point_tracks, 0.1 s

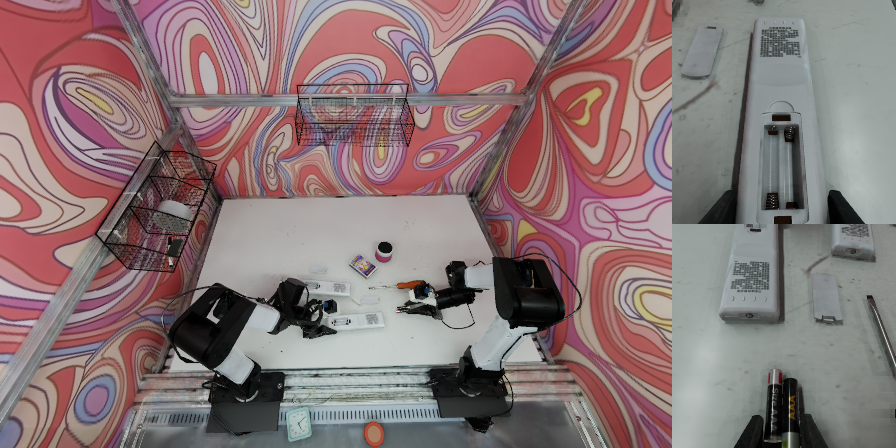R 239 272 898, -83 37 42, -6 -80 59, 19. L -13 314 875, 81 34 48, 7 76 -65, 50. Camera 891, -1 -64 -77
0: (446.3, 298.0, 0.847)
1: (410.9, 313.6, 0.886)
2: (408.2, 301.7, 0.909)
10: (298.9, 316.2, 0.817)
11: (332.7, 334.2, 0.852)
12: (331.4, 312.3, 0.898)

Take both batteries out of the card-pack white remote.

0: (446.3, 299.9, 0.845)
1: (411.0, 316.1, 0.880)
2: (408.3, 305.1, 0.904)
10: (298.9, 316.2, 0.818)
11: (332.3, 327.6, 0.865)
12: (331.7, 318.3, 0.885)
